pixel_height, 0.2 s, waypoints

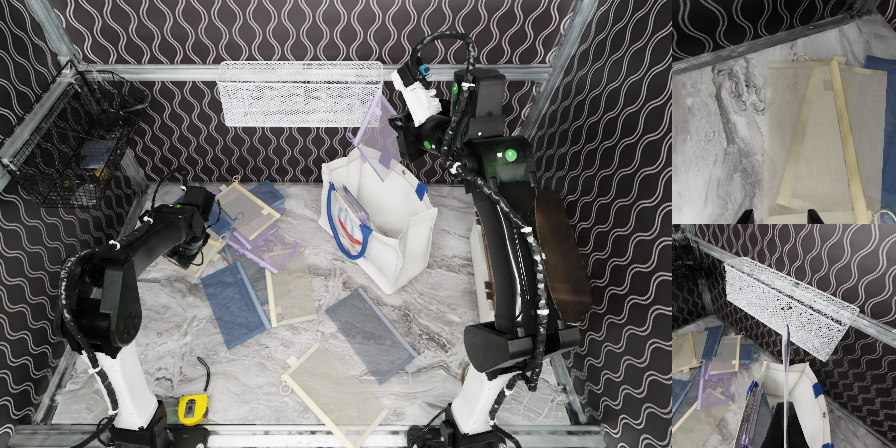R 108 409 567, -50 34 79, 80 -15 58, 2. L -386 795 546, -44 86 28, 42 -8 90, 40. Camera 885, 0 78 63, 100 0 0

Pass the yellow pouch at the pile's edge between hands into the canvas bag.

R396121476500500500498 L181257085496498501500
